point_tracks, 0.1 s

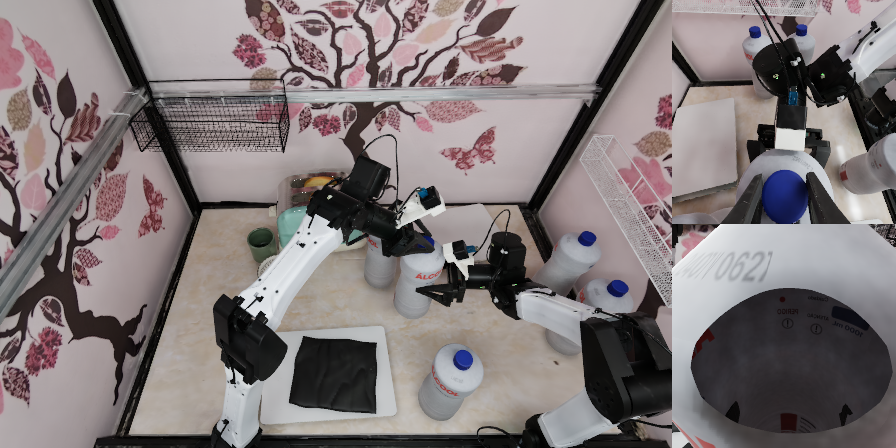R 192 114 821, -98 -1 17, 12 -76 64, 77. L 181 35 728, 87 33 37, -1 75 -66, 31. Camera 918, -2 -66 -75
0: (477.0, 276.4, 0.800)
1: (421.7, 293.6, 0.790)
2: (420.4, 257.2, 0.852)
10: (376.5, 221.4, 0.685)
11: (428.2, 251.5, 0.712)
12: (424.3, 231.8, 0.745)

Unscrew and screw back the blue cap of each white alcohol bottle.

0: (477.2, 277.9, 0.799)
1: (422.7, 289.5, 0.794)
2: (420.2, 268.4, 0.832)
10: (377.8, 222.2, 0.682)
11: (429.2, 246.5, 0.717)
12: (427.8, 238.6, 0.730)
